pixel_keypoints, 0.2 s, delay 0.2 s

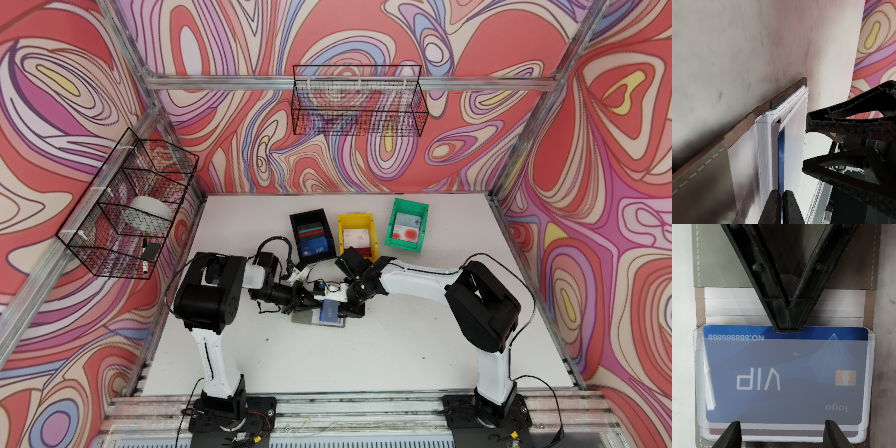R 15 244 908, -41 56 72, 8 -77 64, 46. L -56 237 914, 90 34 28, 43 -55 -72, 0. Camera 878, 0 -64 -77

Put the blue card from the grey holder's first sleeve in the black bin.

R524601501504644497507608504 L443606498482620499480624498
